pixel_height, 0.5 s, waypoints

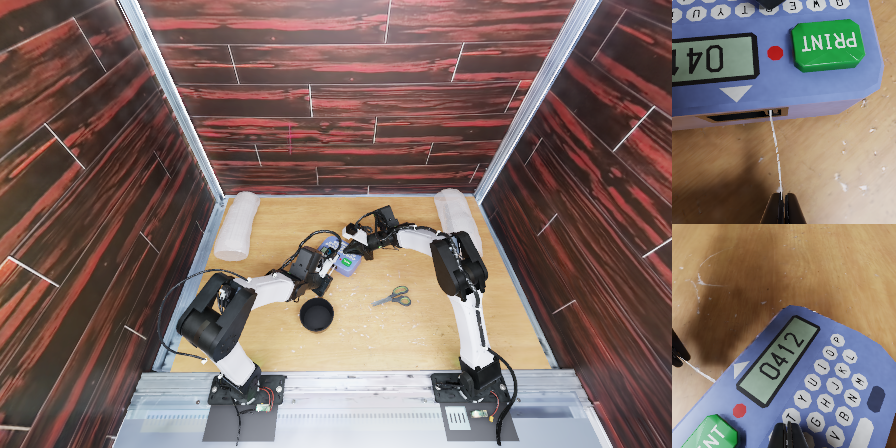R 35 817 545, -86 51 -1, 0 3 100, 0. L -39 842 449, 40 79 47, 77 -1 -64, 0. Camera 876, 0 77 63, 100 1 0

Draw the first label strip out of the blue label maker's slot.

R350257031495502493500 L325281024496499503500
